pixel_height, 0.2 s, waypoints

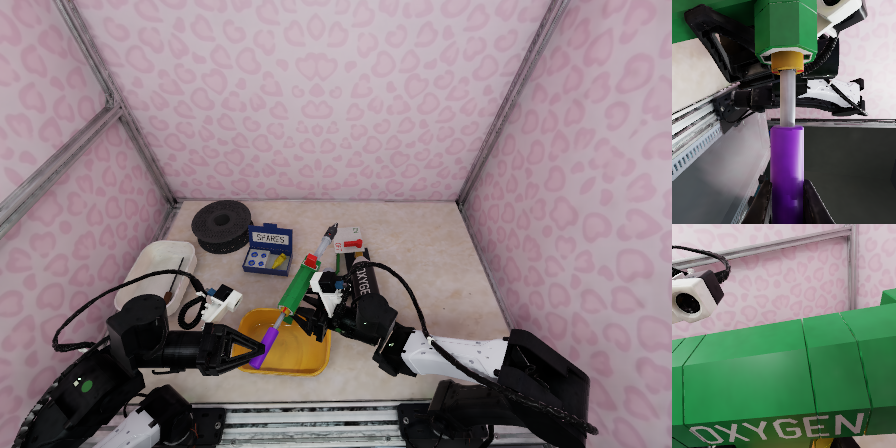R -74 595 299, -94 1 35, 34 20 92, 45. L -123 540 175, 98 20 5, 21 -97 -8, 20. Camera 828, 2 75 66, 100 -3 0

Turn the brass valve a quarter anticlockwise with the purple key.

R293299239503500500455 L251360284500496500480
